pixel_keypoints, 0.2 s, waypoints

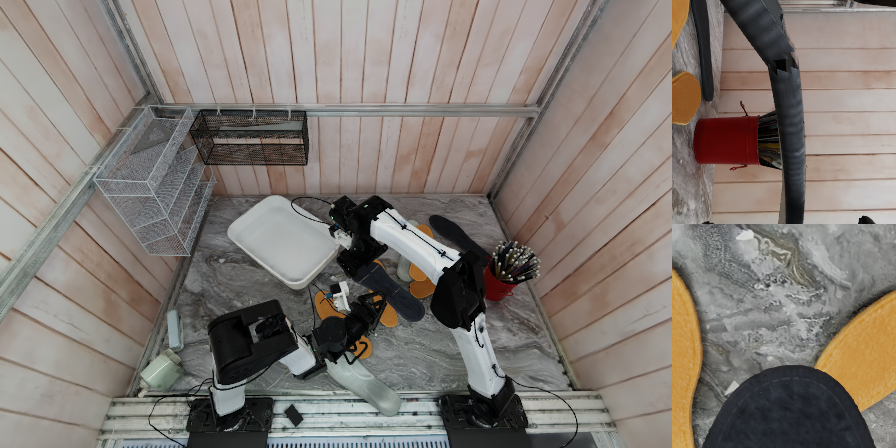R 65 122 876, -2 60 80, 74 -52 41, 77. L 119 193 794, 73 -53 42, -1 -63 -77, 56. Camera 892, 0 -64 -77

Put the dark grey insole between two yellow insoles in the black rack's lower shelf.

R527529500515573510529555491 L513658507547607530546617489
